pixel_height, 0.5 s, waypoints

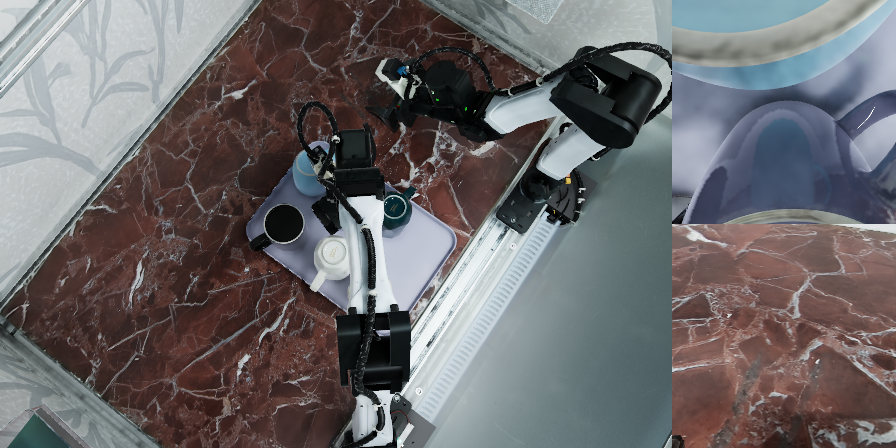R 88 974 485, -75 47 46, 47 -9 88, 94. L 11 969 237, -9 99 12, 80 0 60, 84. Camera 1040, -1 98 20, 100 1 0

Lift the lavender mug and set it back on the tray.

R382090066 L344204067500501501484
